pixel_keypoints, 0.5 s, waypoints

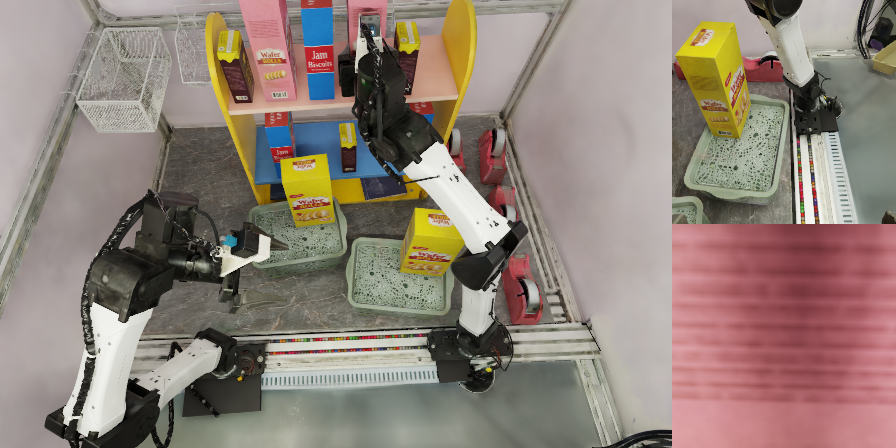R 56 -332 719, -4 -87 49, 100 -7 -3, 61. L -95 80 625, 92 16 36, 2 90 -44, 87. Camera 992, -2 -47 -88

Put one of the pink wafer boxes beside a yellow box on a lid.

R536306496512240493548236495 L368559500441621498444526501
